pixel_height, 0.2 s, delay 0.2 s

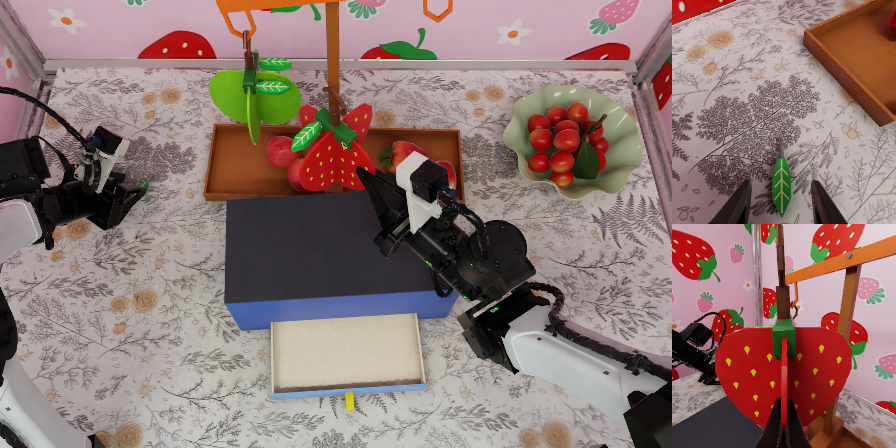R 32 599 351, -70 -12 70, 71 -1 71, 3. L -353 824 463, 41 67 61, 83 1 -56, 44. Camera 867, -1 90 43, 100 1 0

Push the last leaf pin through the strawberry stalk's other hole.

R367175268500500500497 L128188038499499500501
